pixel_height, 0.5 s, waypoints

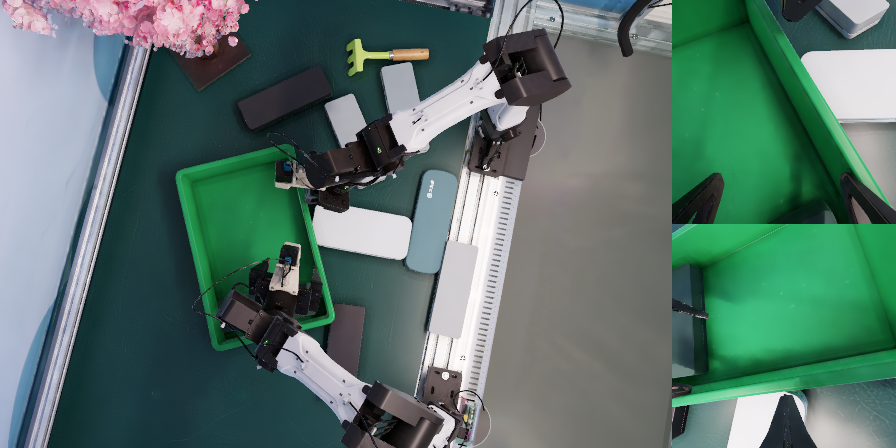R -52 1102 168, -54 80 -26, -1 30 95, 0. L -92 1129 34, 12 74 67, 98 1 -19, 91. Camera 1191, 0 99 11, 100 0 0

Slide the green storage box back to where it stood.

R340201085499503501500 L323270085503500497496
